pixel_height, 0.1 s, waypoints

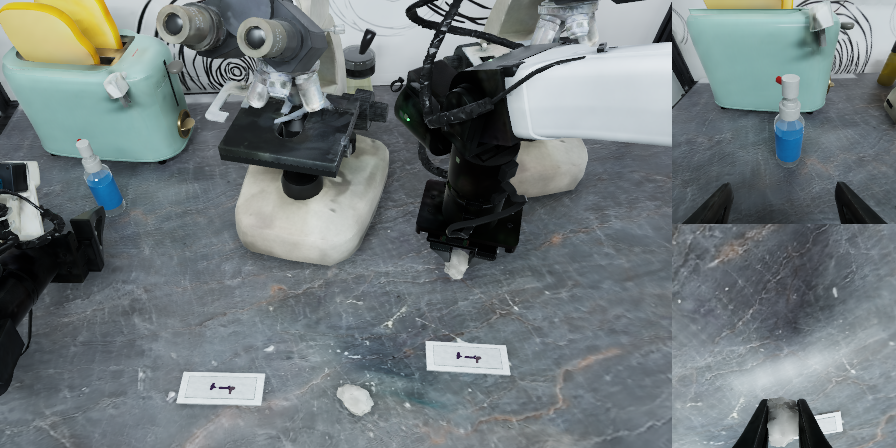R 136 485 379, 4 99 12, 96 -1 -29, 23. L -341 477 440, 4 23 97, 100 -1 -4, 72. Camera 553, -1 75 66, 100 2 0

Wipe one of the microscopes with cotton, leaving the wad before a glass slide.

R477241080515500501493 L068216075500500500500
